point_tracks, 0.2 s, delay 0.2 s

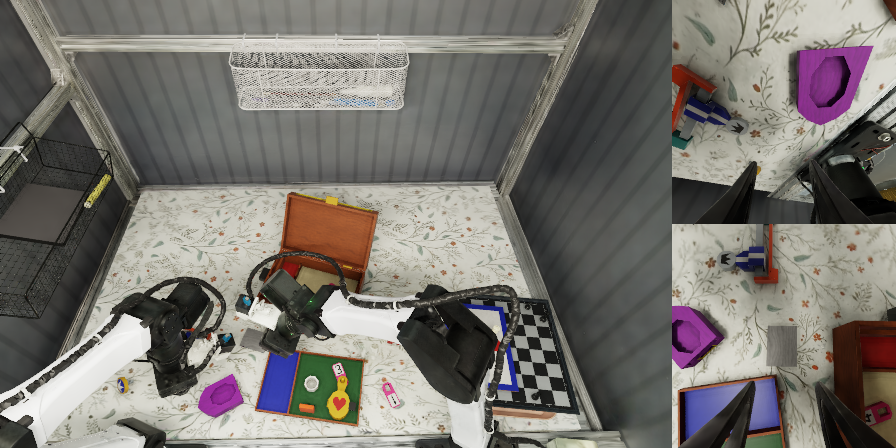R -143 244 866, -52 42 74, 28 -74 61, 64. L -316 311 786, -13 68 72, 44 69 -57, 55. Camera 882, 0 -63 -77
0: (295.7, 321.2, 0.776)
1: (264.3, 351.5, 0.840)
2: (278.8, 316.9, 0.892)
10: (168.7, 351.7, 0.700)
11: (183.6, 395.4, 0.765)
12: (175.6, 361.2, 0.808)

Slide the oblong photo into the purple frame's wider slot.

0: (289.7, 323.4, 0.782)
1: (258.2, 352.3, 0.846)
2: (273.5, 318.0, 0.897)
10: (162.9, 355.6, 0.690)
11: (178.3, 400.9, 0.753)
12: (168.5, 366.9, 0.795)
